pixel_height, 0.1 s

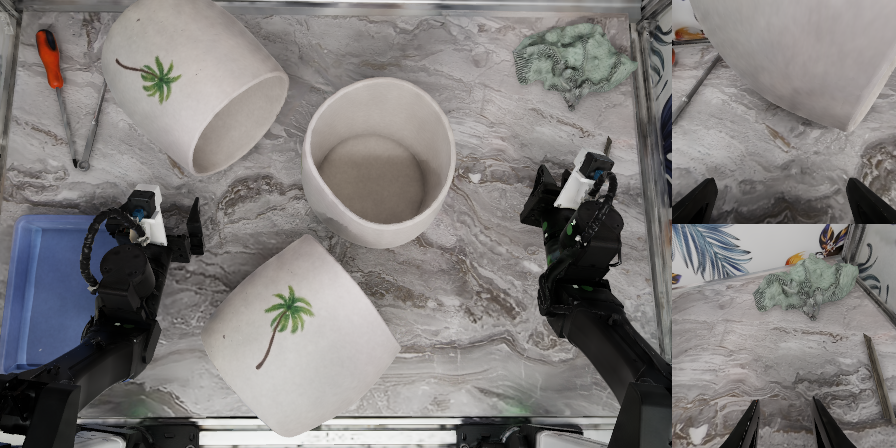R 362 825 226, 14 47 87, 97 9 -21, 36. L -257 849 183, 5 42 91, 100 4 -7, 93. Camera 902, 2 98 17, 100 -2 0

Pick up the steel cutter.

R561171058478502500499
